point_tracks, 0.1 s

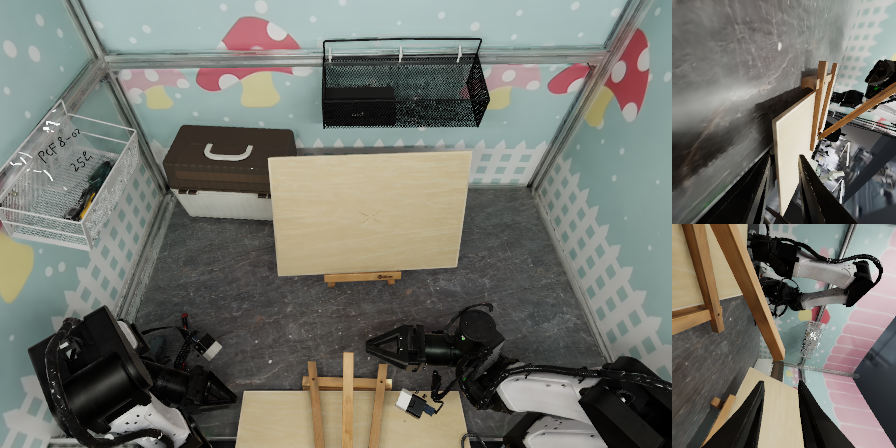R 69 229 726, -100 -1 9, -7 -51 -86, 35. L -218 351 775, 83 42 37, 56 -56 -61, 30. Camera 880, 0 -64 -77
0: (439.0, 350.0, 0.716)
1: (373.1, 350.6, 0.750)
2: (373.5, 343.6, 0.703)
10: (166.8, 384.4, 0.730)
11: (231.4, 397.1, 0.760)
12: (221.6, 404.4, 0.790)

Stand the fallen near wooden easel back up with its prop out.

0: (434.8, 353.1, 0.718)
1: (369.4, 350.4, 0.755)
2: (369.5, 346.9, 0.704)
10: (166.8, 384.5, 0.730)
11: (231.5, 397.2, 0.759)
12: (221.6, 404.5, 0.790)
